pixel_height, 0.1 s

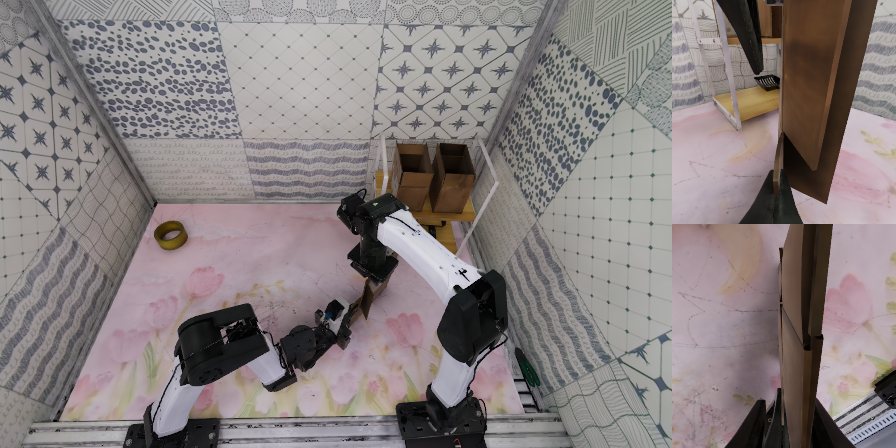R 105 699 424, 8 100 4, 75 -4 -66, 29. L 64 776 381, 69 1 72, 72 2 -69, 2. Camera 888, 2 76 65, 100 -2 0

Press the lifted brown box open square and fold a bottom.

R373285201503500502502 L353308112500500500498
